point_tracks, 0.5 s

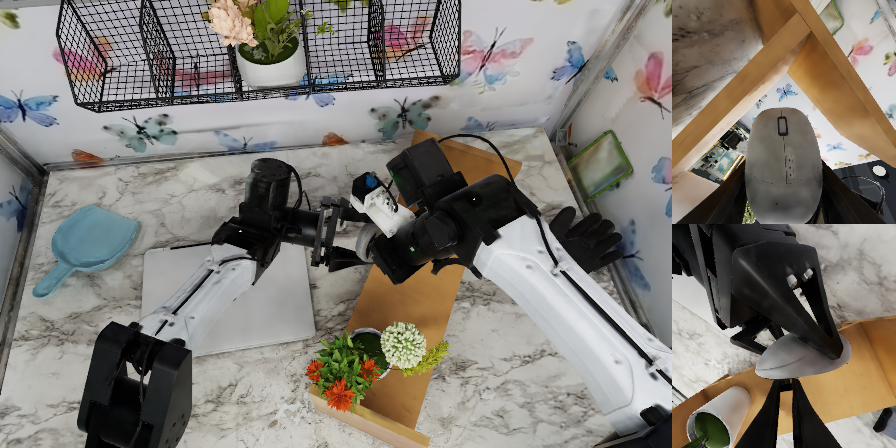R 72 51 656, -34 28 90, 76 -49 43, 13. L 57 26 689, 98 18 3, 18 -94 -27, 63. Camera 767, 0 -47 -88
0: (424.7, 238.3, 0.548)
1: (375.7, 263.6, 0.648)
2: (391.3, 252.1, 0.663)
10: (297.6, 226.6, 0.685)
11: (376.9, 215.5, 0.677)
12: (366.4, 263.7, 0.700)

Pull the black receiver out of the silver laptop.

0: (425.5, 239.9, 0.549)
1: (380.4, 263.4, 0.653)
2: (389.7, 256.6, 0.661)
10: (305.8, 233.2, 0.686)
11: (384.5, 228.2, 0.679)
12: (374.3, 269.0, 0.697)
